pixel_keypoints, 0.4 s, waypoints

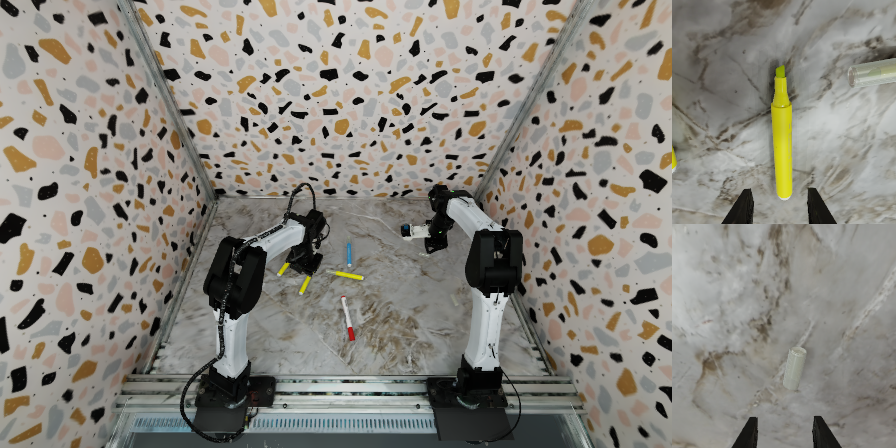R 329 82 985, -2 62 79, 15 -78 61, 33. L -99 160 926, -1 64 77, 93 28 -22, 32. Camera 875, 1 -64 -77

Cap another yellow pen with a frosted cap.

R600501520590543512591522519 L468541500479577499462567501
